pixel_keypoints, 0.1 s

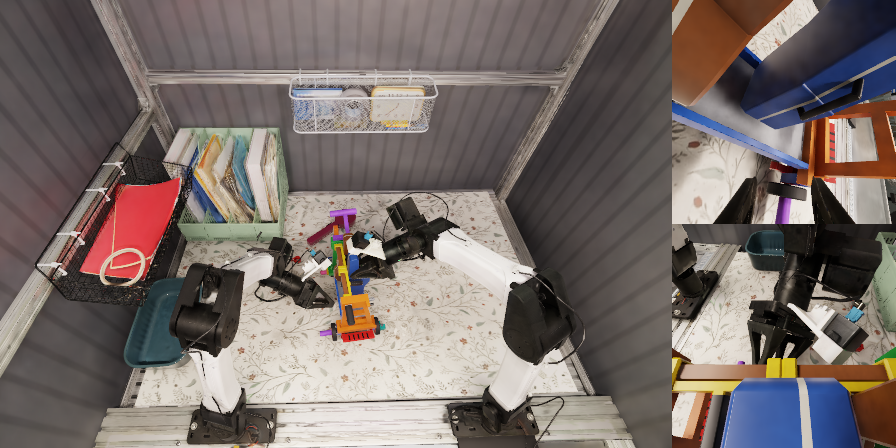R 47 115 811, -83 44 34, -15 -77 62, 29. L -24 209 872, 86 44 26, 26 6 -96, 37. Camera 894, 0 -63 -78

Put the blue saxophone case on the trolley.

R560541506519575513518565491 L452588500494619495489609504
